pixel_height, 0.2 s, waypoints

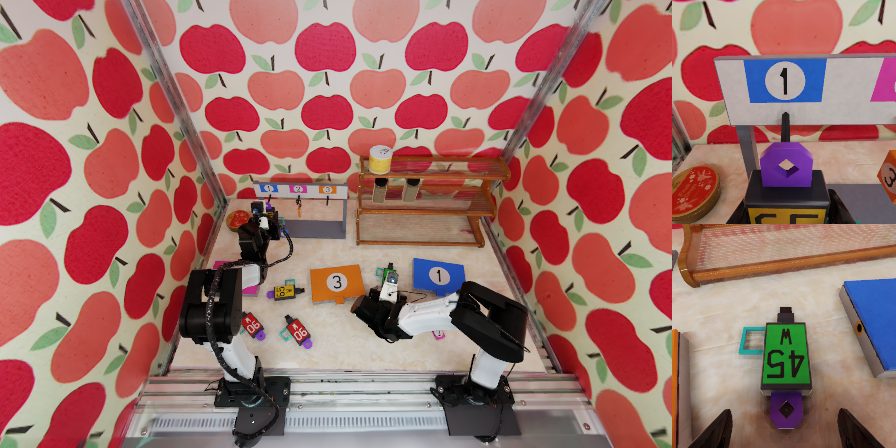R 170 846 413, 21 50 84, 97 1 -25, 70. L -230 696 623, 5 11 99, 100 -1 -5, 44. Camera 889, 0 77 64, 100 0 0

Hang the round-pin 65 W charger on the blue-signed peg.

R387292042499500500501 L269214193500499500456
